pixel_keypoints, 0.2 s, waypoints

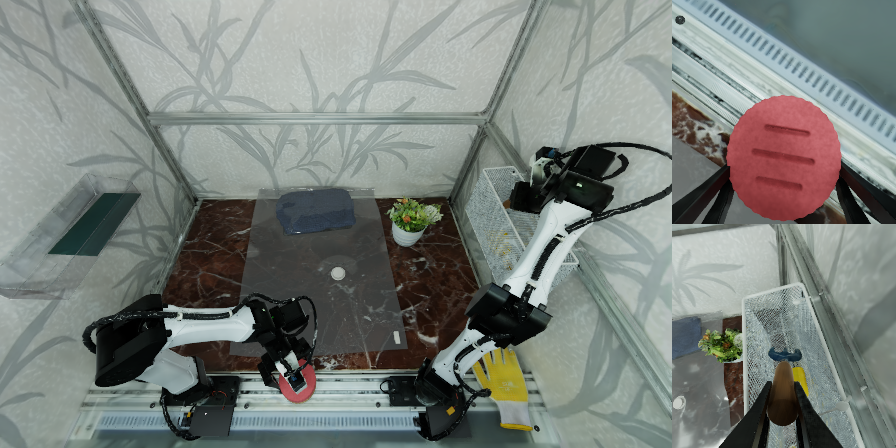R 466 -65 704, 13 -10 99, 98 18 -11, 24. L -117 412 760, 31 86 40, -81 46 -36, 93. Camera 883, -1 -64 -77

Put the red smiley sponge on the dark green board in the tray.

R708462513675462509683464513 L442679505440747498477704504
